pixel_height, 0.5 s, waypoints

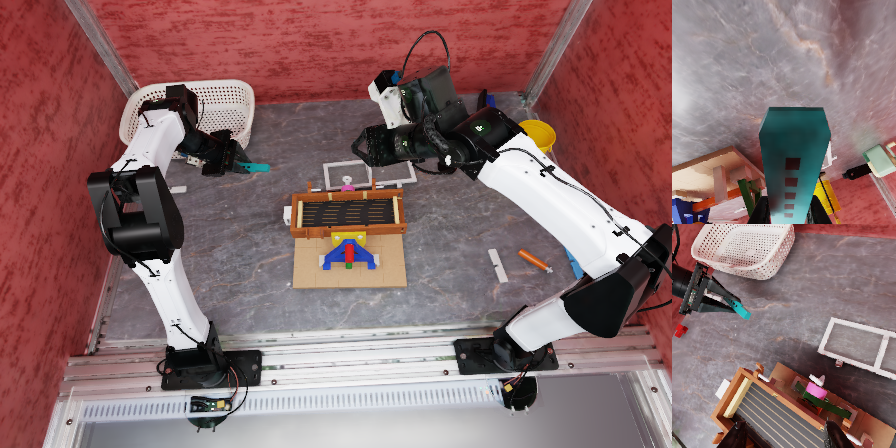R 44 540 467, -58 65 49, 80 35 48, 41. L -234 710 559, 52 83 20, 15 -32 94, 20. Camera 831, -2 87 49, 100 2 0

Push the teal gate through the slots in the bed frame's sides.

R323159301514502514501 L269144231561554484480
